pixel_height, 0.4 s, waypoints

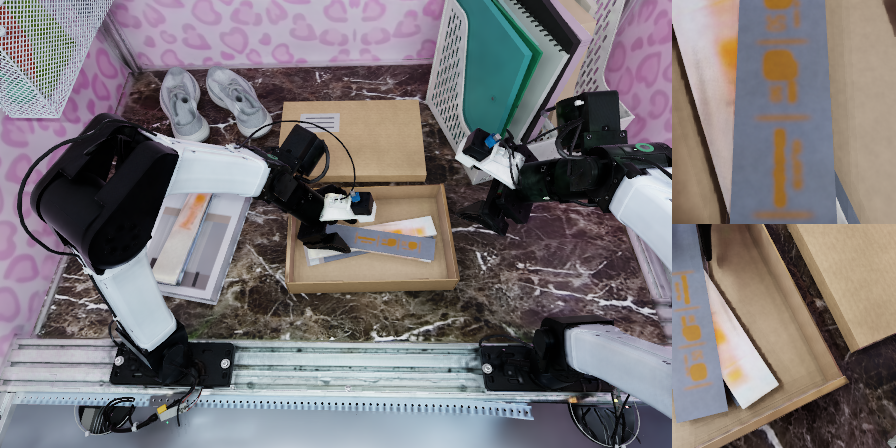R 197 551 365, -59 71 38, 41 -14 90, 89. L -8 679 357, 63 77 -12, -20 2 -98, 61. Camera 713, -4 87 49, 100 4 0

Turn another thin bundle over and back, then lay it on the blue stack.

R473189162500500500501 L349234026498499501499
